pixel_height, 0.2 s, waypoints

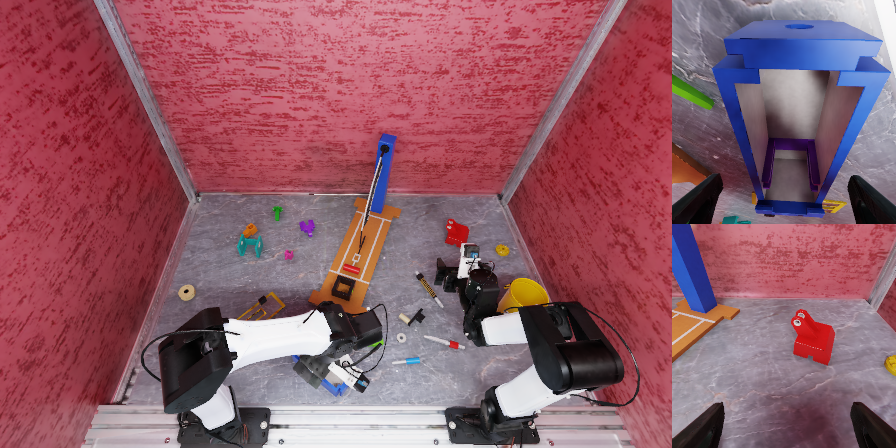R 354 793 517, 5 30 95, 100 -5 -4, 89. L -29 824 264, -17 97 17, -61 3 -80, 89. Camera 893, 1 77 64, 100 -1 0

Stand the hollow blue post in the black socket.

L317357068499499504500
